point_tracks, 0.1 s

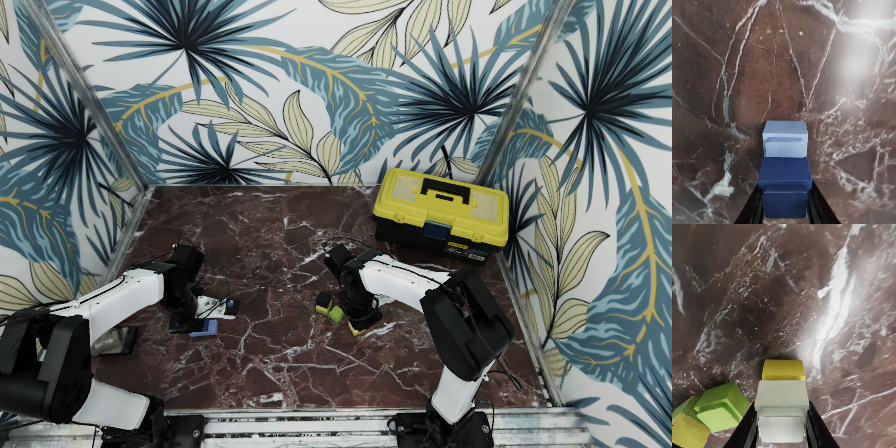R 52 241 879, -1 63 78, 50 68 -54, 30. L -338 243 872, -1 59 81, 10 81 -58, 31. Camera 881, 1 -62 -78
0: (360.2, 298.5, 0.786)
1: (351.8, 312.8, 0.893)
2: (362.6, 329.6, 0.865)
10: (181.6, 303.0, 0.775)
11: (197.0, 333.1, 0.857)
12: (199.7, 313.2, 0.887)

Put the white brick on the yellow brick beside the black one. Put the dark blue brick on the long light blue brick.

0: (360.9, 303.8, 0.796)
1: (357.8, 325.1, 0.890)
2: (362.1, 331.6, 0.878)
10: (181.5, 309.4, 0.778)
11: (195.8, 336.4, 0.862)
12: (197.0, 328.7, 0.875)
